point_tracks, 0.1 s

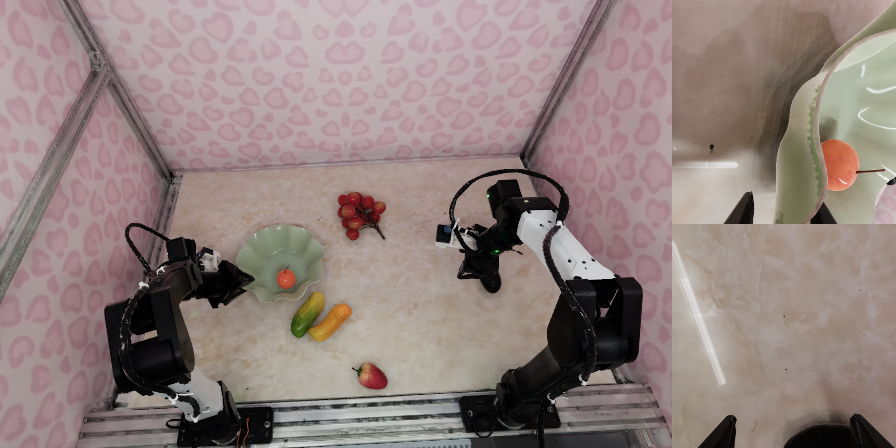R 301 91 935, -31 46 83, 24 -81 54, 66. L -227 152 998, 57 11 81, 58 -75 -30, 33. Camera 949, -3 -57 -82
0: (495.8, 240.9, 0.835)
1: (461.8, 278.5, 0.912)
2: (464.3, 247.1, 0.958)
10: (206.8, 284.5, 0.900)
11: (251.8, 276.5, 0.990)
12: (241.2, 291.3, 1.006)

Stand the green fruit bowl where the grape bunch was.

0: (499.5, 244.6, 0.822)
1: (464.7, 284.4, 0.894)
2: (463.9, 251.8, 0.943)
10: (206.9, 284.4, 0.901)
11: (249.9, 279.2, 0.994)
12: (243.2, 288.4, 1.004)
